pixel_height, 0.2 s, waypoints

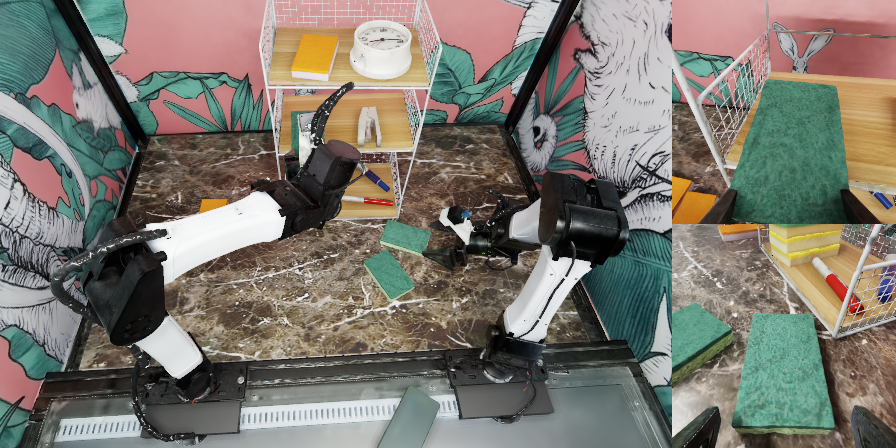R 239 803 507, -87 38 32, 35 0 94, 84. L -52 555 556, -19 28 94, 98 -1 20, 57. Camera 838, 0 82 57, 100 0 0

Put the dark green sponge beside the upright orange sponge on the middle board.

R429242024500500498501 L313147274499505500460
